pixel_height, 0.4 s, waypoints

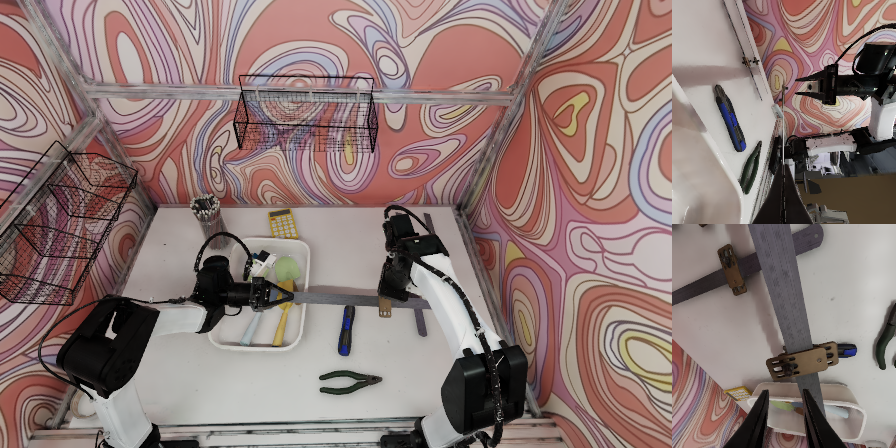R 150 728 407, -9 97 22, -26 19 -95, 32. L -98 753 394, 100 10 1, 10 -97 -23, 2. Camera 910, 2 76 64, 100 -3 0

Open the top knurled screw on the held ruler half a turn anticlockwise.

R387293154500500500499 L289296157500500500498
